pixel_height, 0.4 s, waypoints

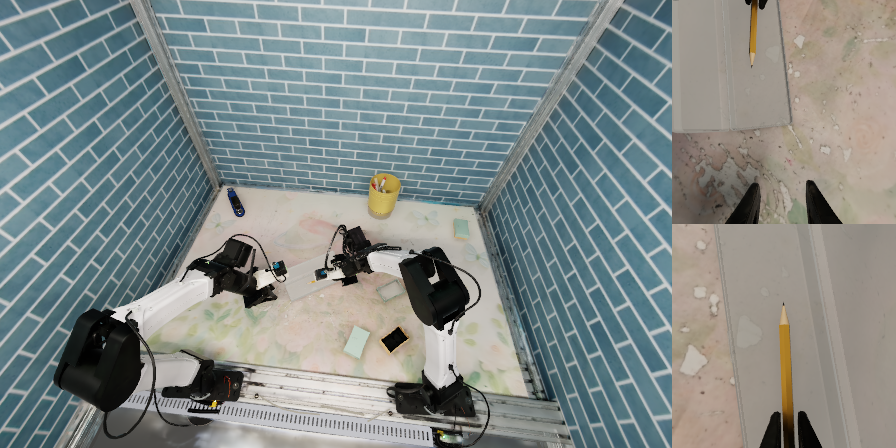R -7 843 464, -61 79 12, -30 -36 88, 11. L -180 779 371, 51 84 18, 36 -2 -93, 30. Camera 861, 1 77 64, 100 -2 0

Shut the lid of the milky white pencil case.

R339262082497502502499 L272293082500500500499
